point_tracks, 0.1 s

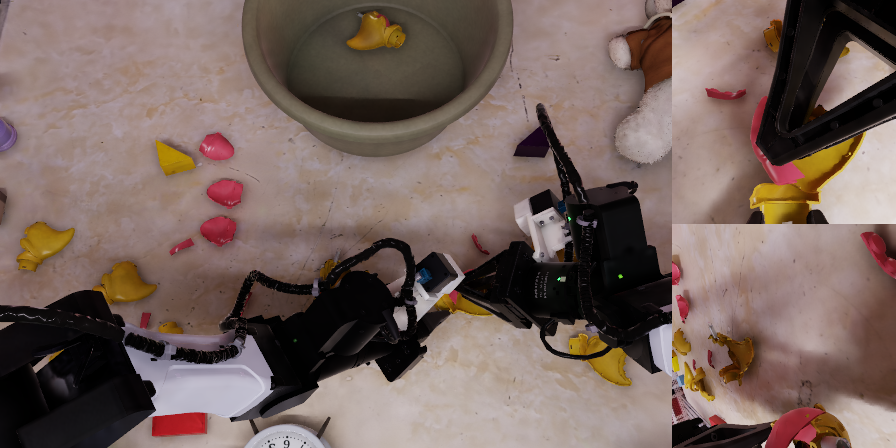R 150 72 811, -69 4 72, 64 50 59, 17. L 110 97 821, 74 -16 65, 51 76 -40, 22. Camera 850, -4 -39 -92
0: (567.6, 290.3, 0.725)
1: (460.4, 280.4, 0.801)
2: (477.6, 294.9, 0.822)
10: (356.5, 336.5, 0.743)
11: (443.1, 324.0, 0.813)
12: (422.5, 294.5, 0.829)

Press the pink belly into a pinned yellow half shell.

0: (587.7, 269.7, 0.708)
1: (481.6, 267.4, 0.792)
2: (502.3, 272.0, 0.813)
10: (347.5, 339.6, 0.756)
11: (424.3, 324.3, 0.837)
12: (405.8, 299.9, 0.850)
